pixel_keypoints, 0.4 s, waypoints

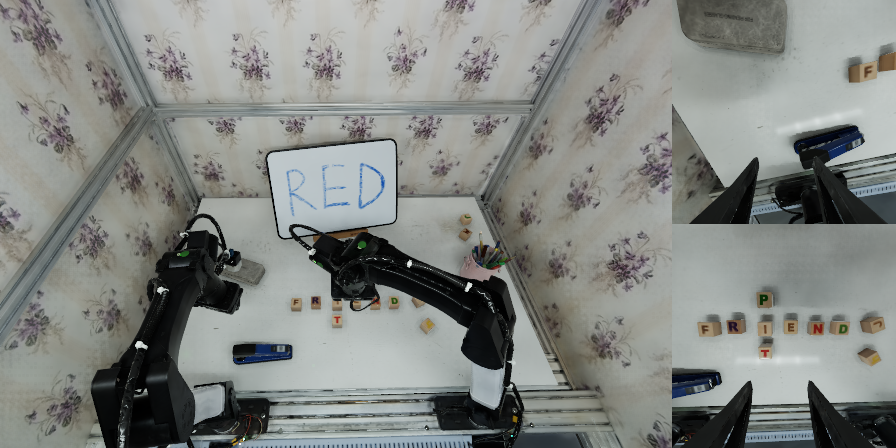R 39 176 791, 0 44 90, 100 -2 1, 51. L -279 204 789, 2 52 85, 97 19 -14, 53. Camera 875, 1 -65 -76

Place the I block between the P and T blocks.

done
